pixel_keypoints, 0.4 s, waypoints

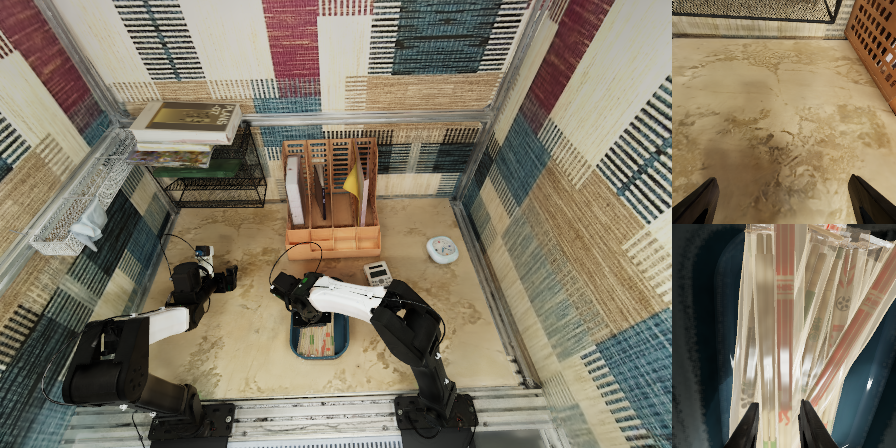R -64 280 892, 1 50 87, 100 -9 4, 31. L -367 143 960, 5 -33 94, 100 -2 -6, 92. Camera 915, -1 -63 -77

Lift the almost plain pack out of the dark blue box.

R475629510471645509485644508
